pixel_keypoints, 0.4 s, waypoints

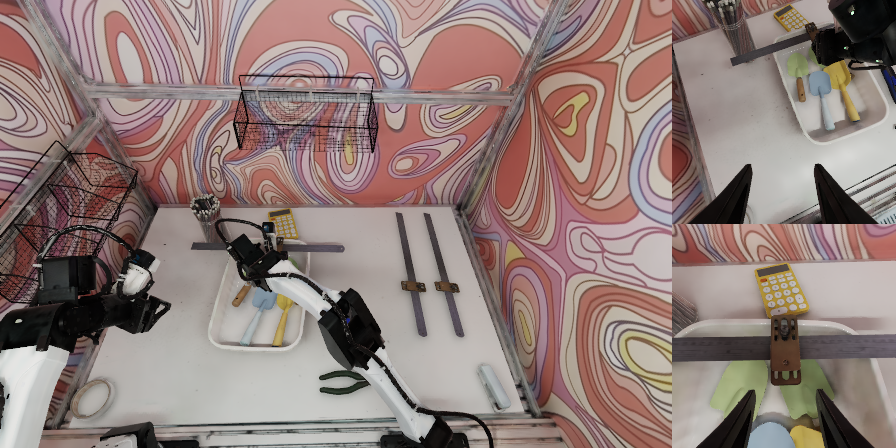R -184 102 973, 1 -9 100, 100 2 -1, 57. L -389 166 702, 20 8 98, 93 29 -21, 59. Camera 910, 3 -64 -76

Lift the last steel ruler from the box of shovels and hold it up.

R431559525425546521453547523 L270631500335626499303606501
